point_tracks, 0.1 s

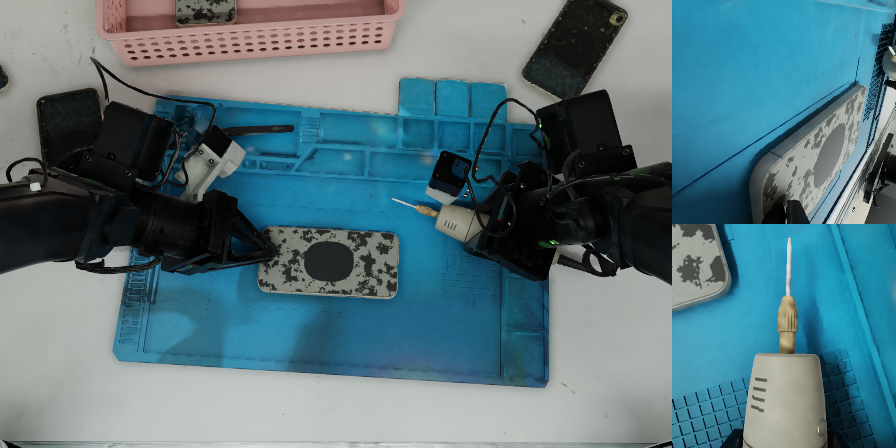R 152 7 877, -44 11 89, 37 -88 29, 35. L -77 28 875, 79 24 56, 61 -22 -76, 0. Camera 859, 0 -32 -95
0: (558.3, 217.1, 0.770)
1: (472.6, 254.4, 0.869)
2: (489.5, 207.9, 0.885)
10: (158.2, 223.2, 0.808)
11: (267.8, 249.3, 0.868)
12: (257.5, 253.1, 0.883)

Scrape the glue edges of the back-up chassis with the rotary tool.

0: (552.7, 217.1, 0.777)
1: (471.2, 241.0, 0.879)
2: (476.8, 224.2, 0.885)
10: (158.1, 225.2, 0.810)
11: (266.0, 252.0, 0.872)
12: (255.4, 255.8, 0.887)
